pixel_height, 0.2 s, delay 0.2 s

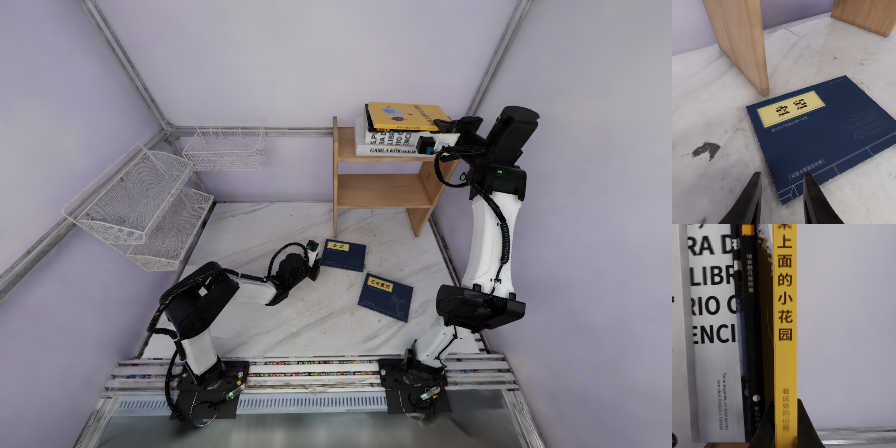R 267 260 547, -38 0 92, 4 -100 2, 10. L -60 732 427, 52 41 75, 82 0 -57, 25. Camera 795, 1 77 63, 100 -1 0

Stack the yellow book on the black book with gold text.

R437123543504500499490 L319258064500500500501
